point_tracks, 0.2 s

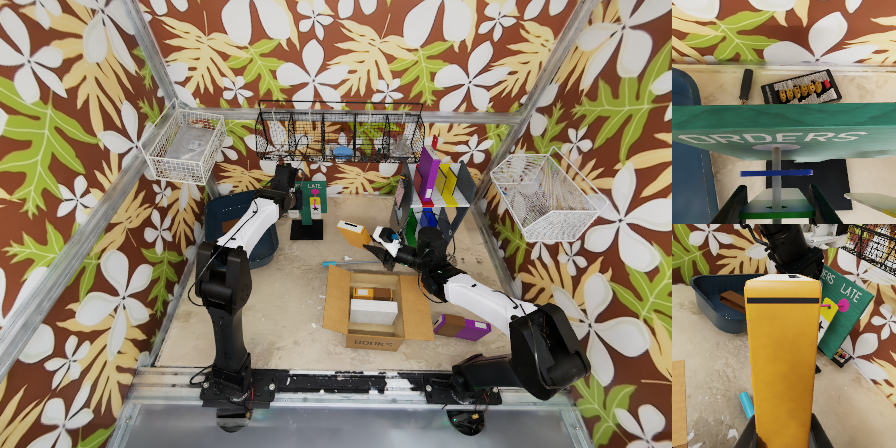R 98 56 809, -83 -26 49, 45 -83 32, 25. L -157 -85 957, -1 -10 99, 100 -1 1, 35. Camera 880, 1 -63 -77
0: (408.3, 256.0, 0.750)
1: (366.0, 249.6, 0.802)
2: (372.3, 236.5, 0.816)
10: (285.0, 200.3, 0.838)
11: (298.9, 199.6, 0.957)
12: (283.0, 199.7, 0.957)

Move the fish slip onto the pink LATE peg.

0: (408.3, 256.0, 0.750)
1: (367.8, 245.9, 0.806)
2: (370.6, 240.1, 0.812)
10: (284.9, 201.5, 0.832)
11: (298.0, 200.7, 0.952)
12: (283.4, 200.9, 0.951)
